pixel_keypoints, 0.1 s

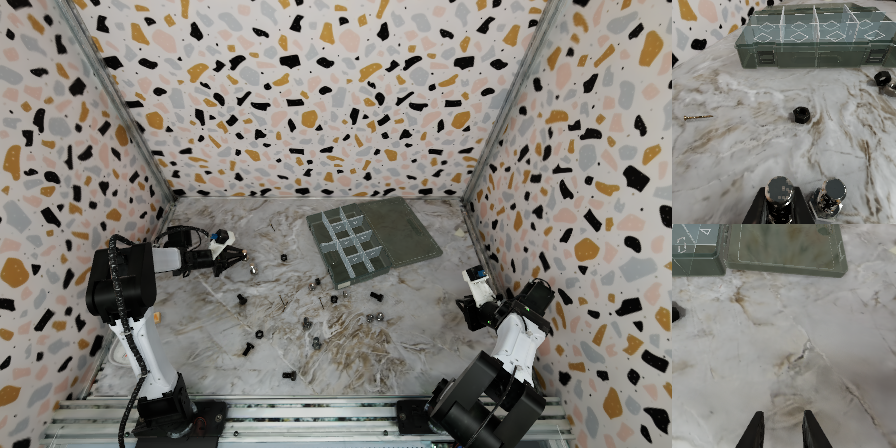R 338 205 829, -25 -7 97, 94 -26 23, 25. L -296 96 986, 84 -6 54, 41 72 -56, 14. Camera 883, 1 -65 -76

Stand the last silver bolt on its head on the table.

R660639500619619500634611500 L367550521408543520406536512
